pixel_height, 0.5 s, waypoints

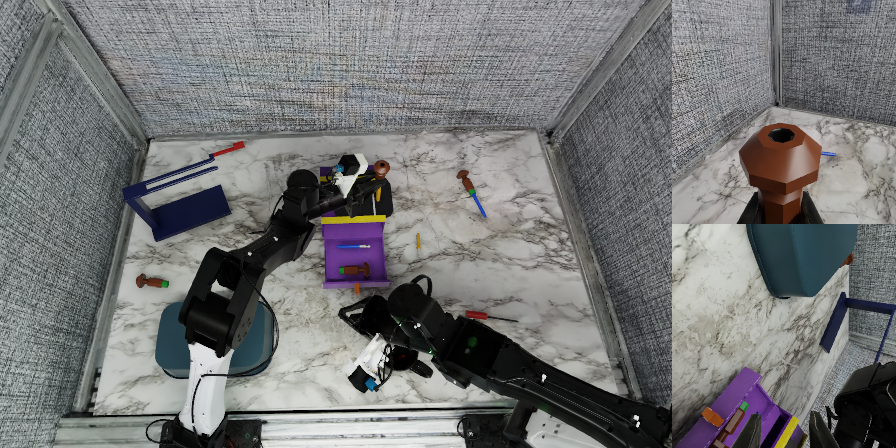R 23 745 172, -73 61 31, -56 -79 24, 27. L 88 732 467, 91 0 42, 42 2 -91, 21. Camera 914, 0 90 44, 100 0 0

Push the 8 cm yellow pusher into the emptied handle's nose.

R350317169500500500501 L358181174496500502479
